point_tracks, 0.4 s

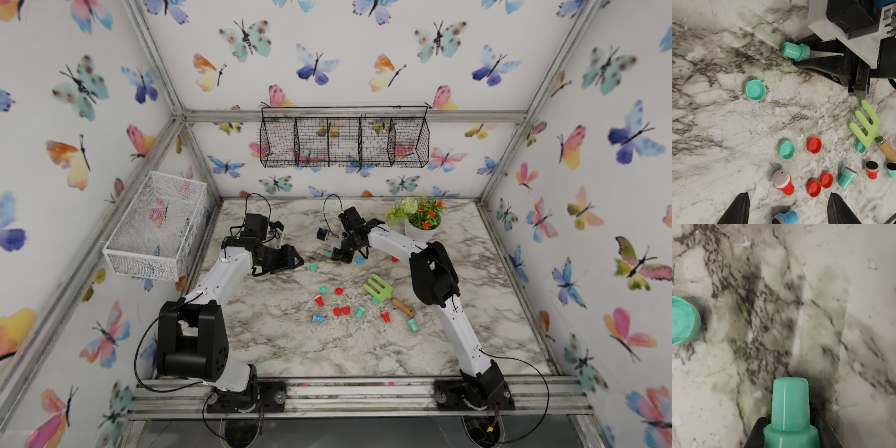R -4 116 1037, -50 43 75, 28 -74 61, 25. L -128 120 862, 52 26 81, 85 -27 -46, 47. Camera 887, 1 -64 -77
0: (352.6, 243.0, 0.948)
1: (333.1, 260.4, 1.024)
2: (336.5, 250.5, 1.051)
10: (266.1, 256.7, 0.765)
11: (303.0, 260.9, 0.847)
12: (286.1, 265.5, 0.878)

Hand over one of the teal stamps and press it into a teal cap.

0: (353.1, 240.8, 0.935)
1: (333.6, 257.6, 1.014)
2: (336.4, 249.7, 1.036)
10: (279.0, 256.3, 0.778)
11: (319.8, 258.4, 0.836)
12: (306.3, 264.2, 0.878)
